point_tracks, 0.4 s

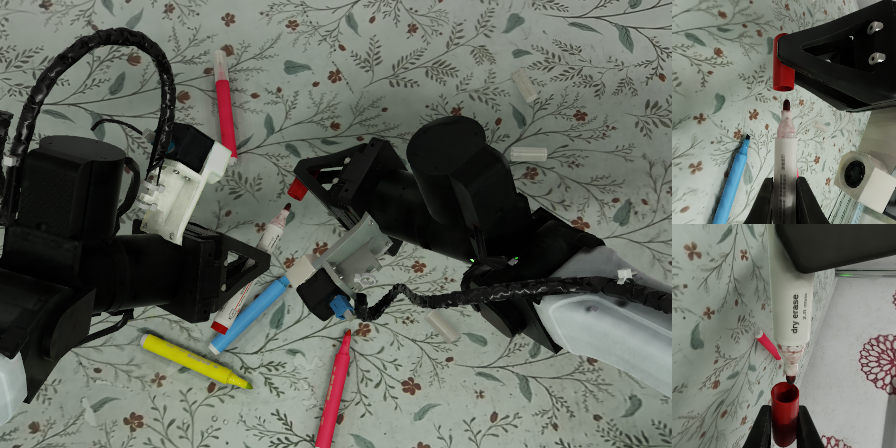R -21 -43 671, -77 -27 58, -42 -46 -78, 15. L -78 33 643, 71 -4 71, 70 19 -69, 15. Camera 750, 0 -26 -97
0: (422.6, 211.3, 0.602)
1: (322.0, 186.7, 0.685)
2: (305.3, 167.2, 0.658)
10: (125.1, 272.1, 0.558)
11: (260.9, 265.4, 0.631)
12: (236.6, 256.5, 0.655)

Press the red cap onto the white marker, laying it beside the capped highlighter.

0: (413.2, 229.3, 0.598)
1: (305.9, 205.6, 0.673)
2: (296.1, 194.5, 0.658)
10: (125.4, 270.4, 0.558)
11: (255.7, 261.0, 0.636)
12: (241.8, 255.9, 0.650)
